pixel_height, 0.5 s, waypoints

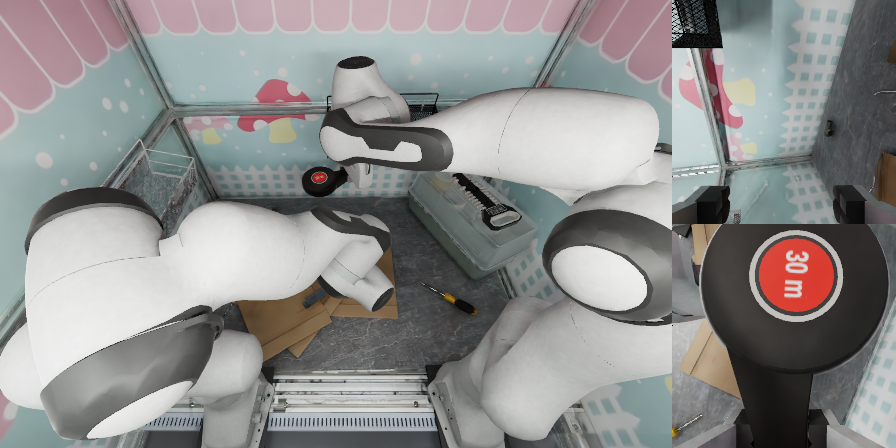R 26 492 576, -3 100 6, -40 -7 91, 25. L -55 627 479, -54 21 81, 9 98 -20, 58. Camera 887, -1 78 63, 100 1 0

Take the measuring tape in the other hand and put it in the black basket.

R362139485522525485475 L304233209467505482499
